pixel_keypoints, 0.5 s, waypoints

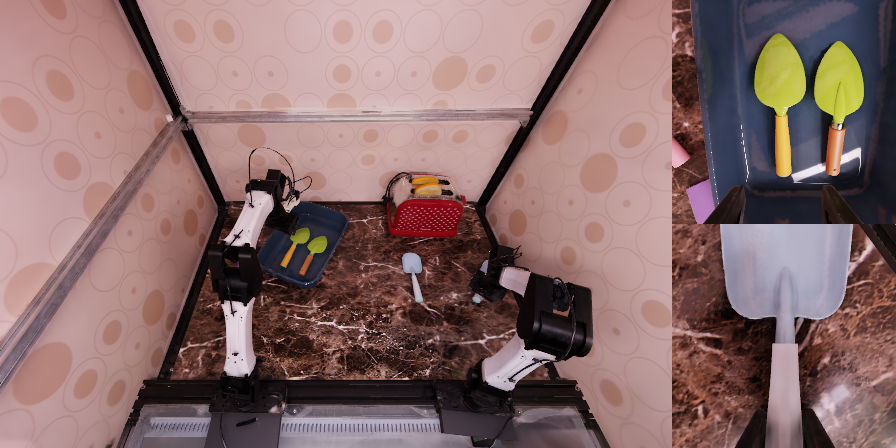R 502 230 957, 21 38 90, 78 49 -39, 22. L -171 19 959, 11 45 89, 91 31 -27, 48. Camera 905, 0 -64 -77

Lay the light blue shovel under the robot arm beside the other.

R663577440648588441654593450 L441483500460514499442503501
